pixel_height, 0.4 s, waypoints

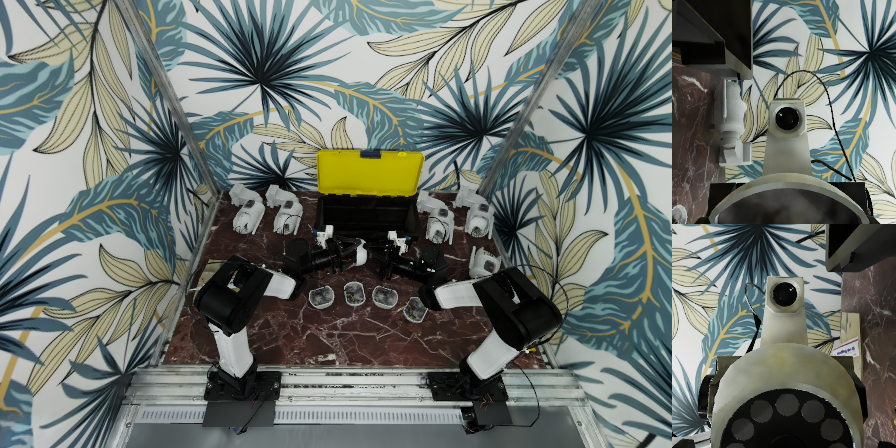R 94 706 441, -93 1 37, 1 100 0, 79. L 64 707 461, 94 0 34, -1 -100 0, 62. Camera 884, 0 79 62, 100 0 0

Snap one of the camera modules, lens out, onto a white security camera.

R367255178500500500471 L356249177500500500488
